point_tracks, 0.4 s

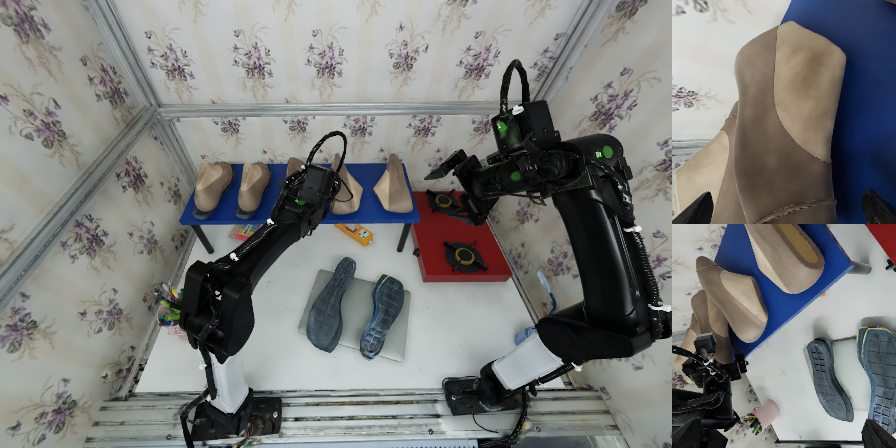R 227 -62 573, -43 11 89, 59 79 18, 94. L -111 -89 774, -34 -32 88, 48 75 46, 89. Camera 789, 1 -65 -76
0: (497.0, 180.4, 0.465)
1: (428.5, 173.0, 0.562)
2: (455.9, 216.2, 0.583)
10: (307.8, 203.8, 0.668)
11: (307.6, 208.0, 0.799)
12: (286.8, 177.6, 0.749)

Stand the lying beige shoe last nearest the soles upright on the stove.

0: (497.0, 180.4, 0.465)
1: (428.4, 172.9, 0.562)
2: (455.9, 216.3, 0.583)
10: (307.7, 200.2, 0.675)
11: (308.5, 204.2, 0.806)
12: (287.3, 174.3, 0.756)
